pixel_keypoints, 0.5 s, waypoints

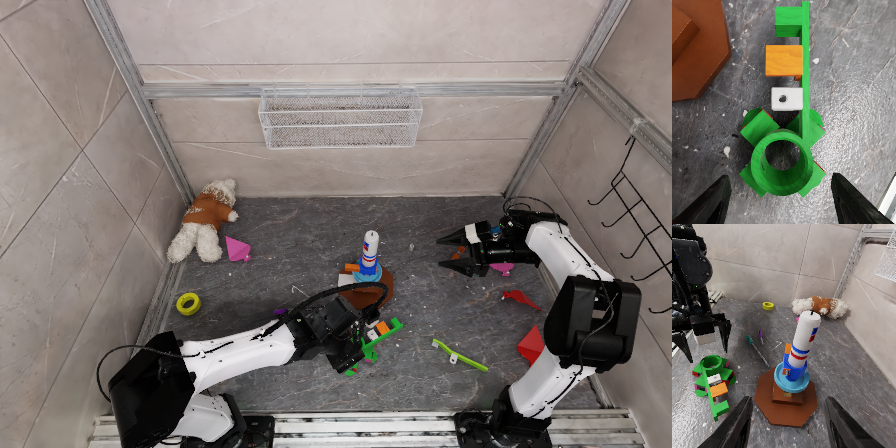R 252 66 785, -98 4 22, 7 -86 50, 53. L 33 291 816, 43 37 83, 50 67 -55, 73. Camera 897, 0 -64 -77

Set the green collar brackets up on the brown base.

R662540500608562503606523498 L497677546529708539508657541
